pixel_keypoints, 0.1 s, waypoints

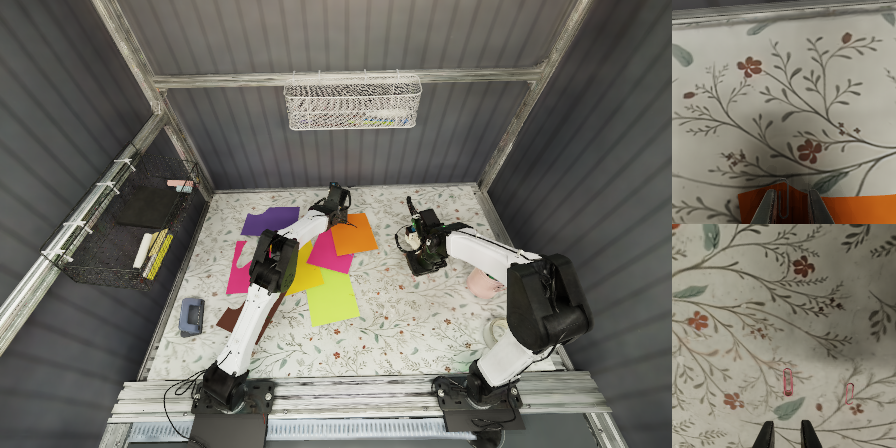R 256 142 842, -3 46 89, 96 -22 14, 17. L -4 -43 1058, 7 -10 99, 100 2 -7, 20. Camera 821, -3 -62 -79

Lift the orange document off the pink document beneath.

R593547500577570502584567500 L496490505501489506494487505
